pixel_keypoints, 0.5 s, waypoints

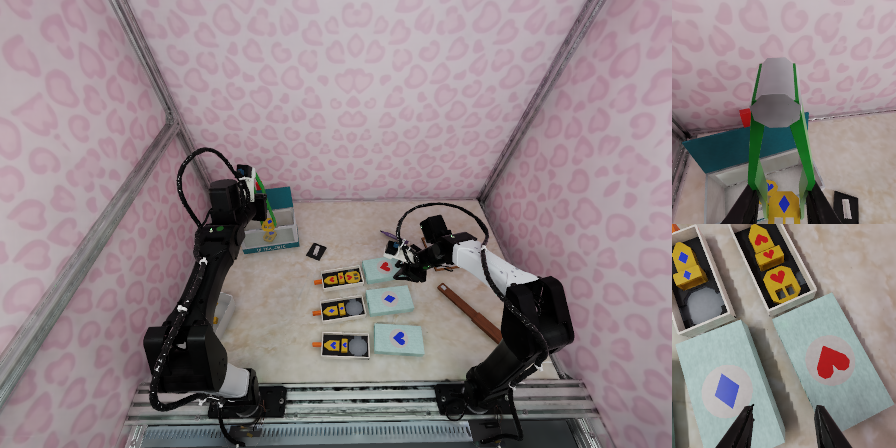R 199 150 894, -55 42 73, 25 -75 62, 40. L -226 -79 817, 13 -45 89, 99 9 -9, 32. Camera 893, 0 -64 -77

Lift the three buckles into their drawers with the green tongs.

R591552501561580504563560498 L416499453451479445438472455
